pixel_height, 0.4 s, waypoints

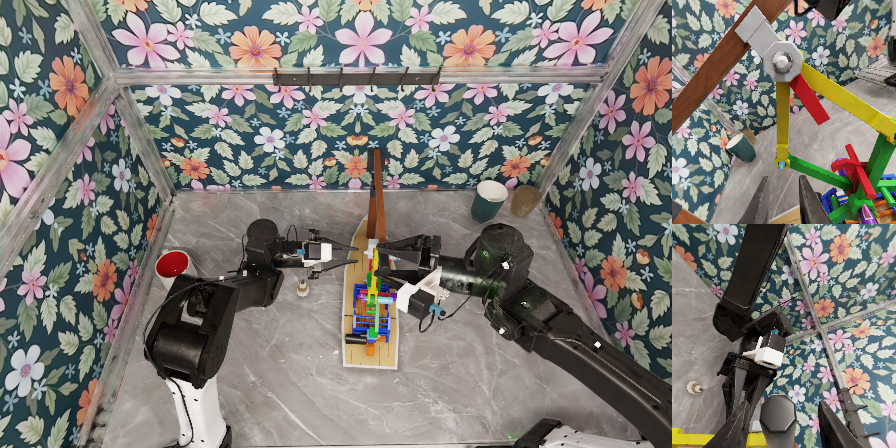R 81 556 367, -96 10 28, 3 -91 42, 49. L 32 673 460, 100 -2 -3, -2 52 -86, 22. Camera 900, 0 78 63, 100 0 0

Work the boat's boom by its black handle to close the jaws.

R384263341499502500460 L352255227500500500501
